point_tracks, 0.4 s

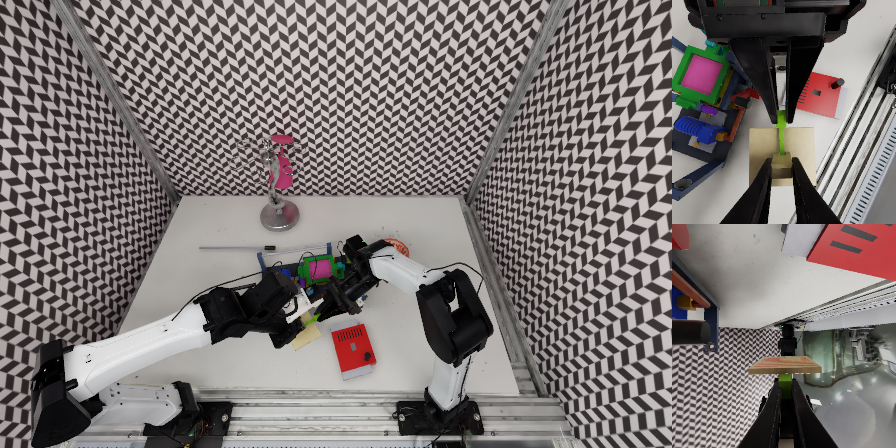R -39 229 776, -77 64 8, 50 66 -56, 11. L -90 240 742, 43 35 83, 50 67 -54, 20. Camera 880, -1 -63 -77
0: (357.0, 285.0, 0.767)
1: (317.6, 309.5, 0.785)
2: (323.4, 319.7, 0.767)
10: (268.1, 318.8, 0.642)
11: (302.3, 330.3, 0.732)
12: (295.2, 316.4, 0.753)

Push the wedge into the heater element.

0: (362.6, 281.9, 0.770)
1: (324.7, 308.3, 0.787)
2: (328.4, 314.8, 0.775)
10: (268.0, 319.3, 0.642)
11: (301.1, 328.9, 0.734)
12: (296.2, 319.3, 0.749)
